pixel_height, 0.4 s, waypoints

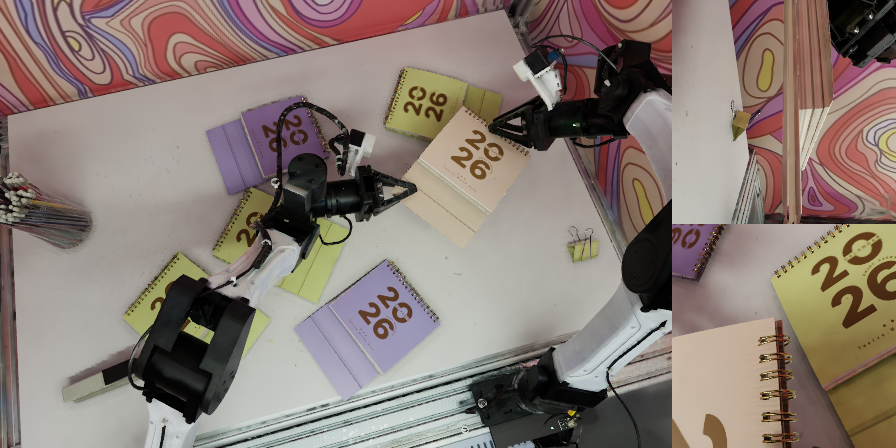R 283 666 380, -75 61 26, 60 46 66, 19. L 120 673 262, 99 8 15, 8 -100 0, 5. Camera 790, 0 96 29, 100 0 0

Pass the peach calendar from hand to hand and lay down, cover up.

R522109173501500499516 L408189121501500499495
